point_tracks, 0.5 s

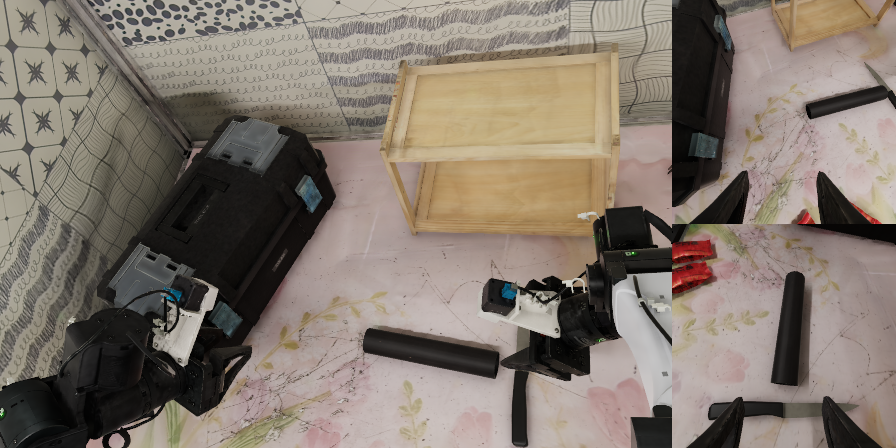R 224 145 761, -51 36 78, 19 -84 51, 60. L -135 152 751, 59 -19 78, 79 32 -52, 51. Camera 866, -30 -53 -79
0: (594.8, 316.7, 0.667)
1: (513.0, 370.3, 0.741)
2: (515.4, 310.5, 0.782)
10: (145.7, 384.7, 0.657)
11: (247.3, 359.1, 0.733)
12: (207.6, 334.7, 0.770)

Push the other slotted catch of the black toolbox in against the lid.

0: (594.9, 316.5, 0.667)
1: (513.0, 370.0, 0.741)
2: (515.4, 310.3, 0.781)
10: (142.3, 383.9, 0.654)
11: (244.4, 355.9, 0.729)
12: (204.4, 332.2, 0.766)
